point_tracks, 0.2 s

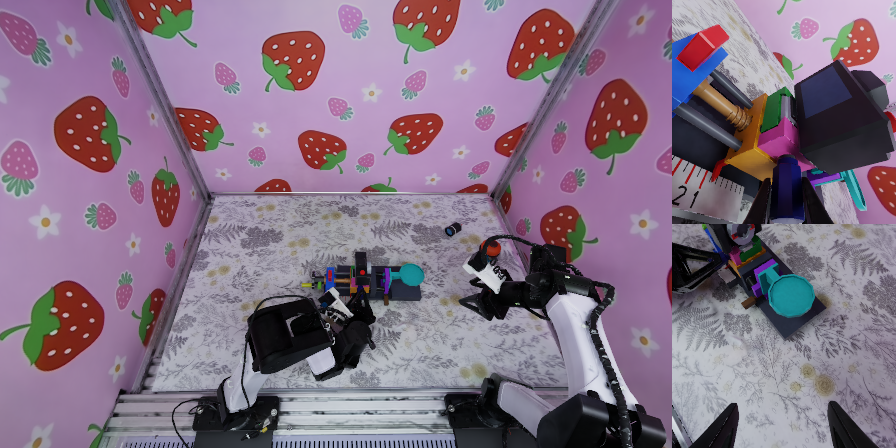R 336 172 767, -52 16 84, 63 -60 50, 63. L 69 205 879, 22 -64 73, 58 -52 -63, 20. Camera 883, 0 -64 -77
0: (519.1, 294.4, 0.666)
1: (463.1, 304.8, 0.746)
2: (476.6, 281.3, 0.788)
10: (352.5, 333.1, 0.791)
11: (364.5, 292.6, 0.866)
12: (355.7, 297.9, 0.892)

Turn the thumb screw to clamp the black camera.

10: (355.1, 332.1, 0.784)
11: (363.0, 293.5, 0.870)
12: (357.4, 295.5, 0.880)
